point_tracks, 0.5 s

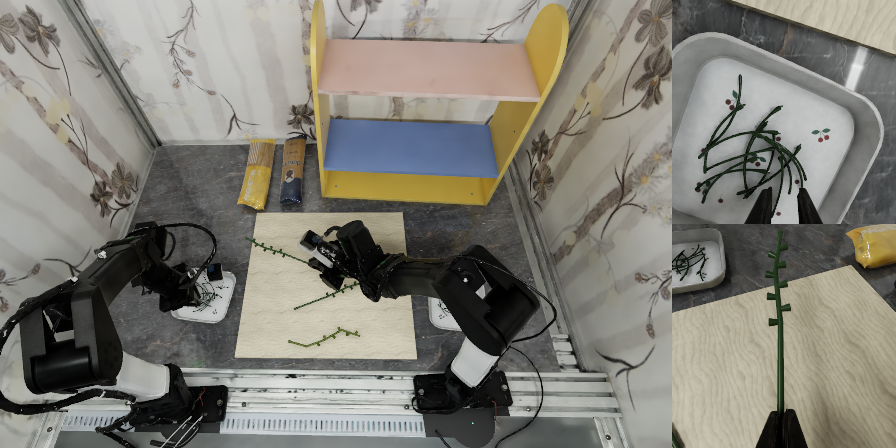R -56 98 918, -73 5 68, 38 -80 47, 3. L -342 184 909, 28 52 81, 25 77 -59, 17. Camera 894, -3 -54 -84
0: (350.3, 265.1, 0.837)
1: (311.3, 267.9, 0.913)
2: (315.2, 259.9, 0.924)
10: (163.1, 280.0, 0.813)
11: (195.7, 306.5, 0.899)
12: (195.2, 293.1, 0.920)

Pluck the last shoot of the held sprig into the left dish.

0: (357.9, 272.1, 0.880)
1: (320.9, 276.5, 0.957)
2: (323.8, 269.8, 0.967)
10: (149.9, 262.6, 0.720)
11: (189.6, 290.9, 0.812)
12: (187.6, 268.7, 0.838)
